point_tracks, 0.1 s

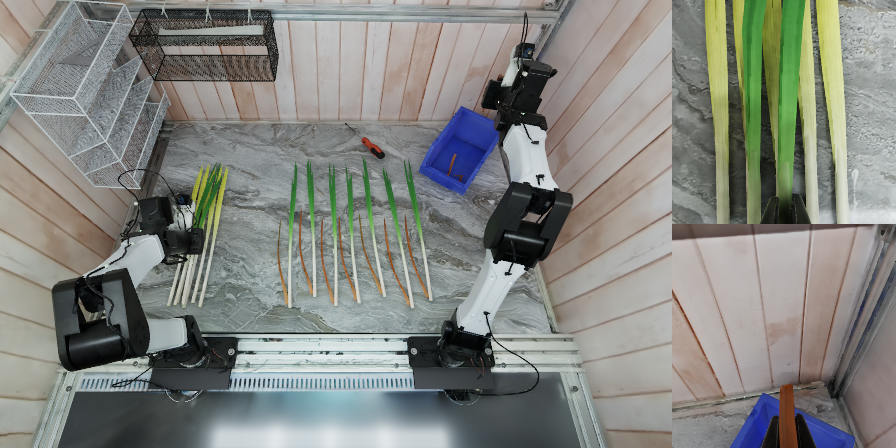R 415 -353 889, 15 -65 75, 99 16 -6, 4. L -381 43 953, 1 1 100, 100 1 -1, 9. Camera 895, 1 -48 -88
0: (511.0, 103.1, 0.800)
1: (495.5, 83.8, 0.890)
2: (505.2, 85.0, 0.889)
10: (174.1, 241.8, 0.833)
11: (200.3, 240.1, 0.953)
12: (189.9, 239.9, 0.953)

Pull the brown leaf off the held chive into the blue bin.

0: (513.3, 103.4, 0.802)
1: (498.3, 84.2, 0.892)
2: (507.8, 85.3, 0.891)
10: (174.8, 241.7, 0.840)
11: (200.2, 239.7, 0.960)
12: (190.2, 239.4, 0.960)
